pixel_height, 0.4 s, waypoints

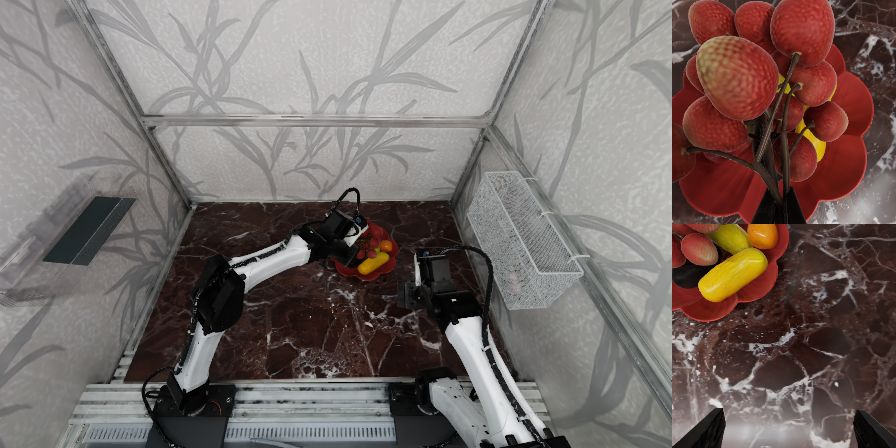R 227 718 366, 1 83 56, 100 0 -1, 84. L 55 752 526, 46 77 44, 69 -1 -72, 7. Camera 888, 0 76 65, 100 -1 0

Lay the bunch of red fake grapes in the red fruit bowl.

R416291170500500500501 L356255111499498501493
